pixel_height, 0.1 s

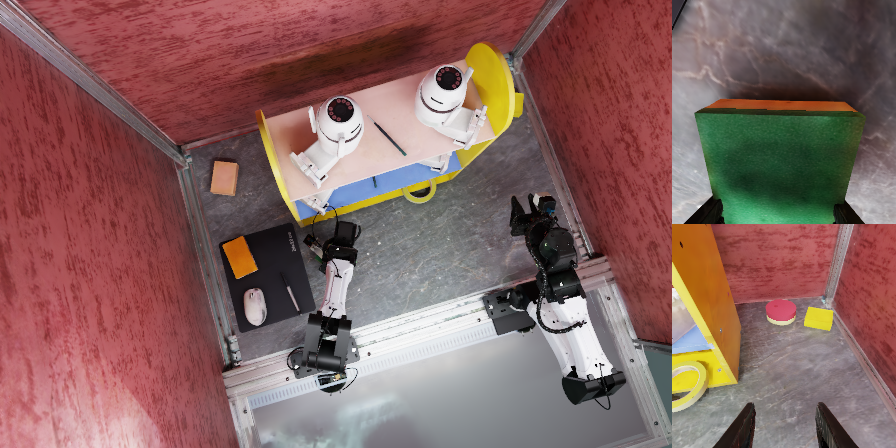R 494 1111 232, -13 35 93, 99 -1 14, 38. L -3 1304 82, -7 100 3, 55 1 83, 59. Camera 1328, 0 99 15, 100 0 0

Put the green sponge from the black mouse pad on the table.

R523200216500500500501 L337261024500500500525
